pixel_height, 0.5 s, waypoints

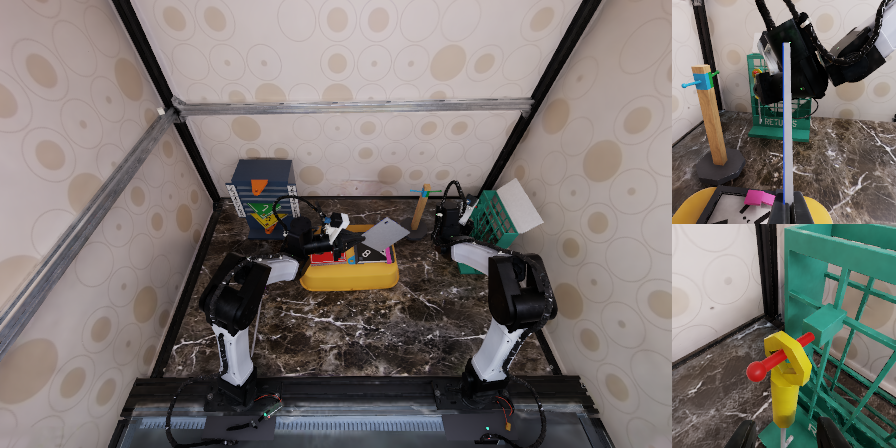R 427 718 617, 66 32 68, 71 0 -70, 33. L 68 669 500, 99 0 17, 17 0 -99, 5. Camera 879, -1 77 64, 100 1 0

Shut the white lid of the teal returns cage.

R474230217504486500505 L360238210500500500495
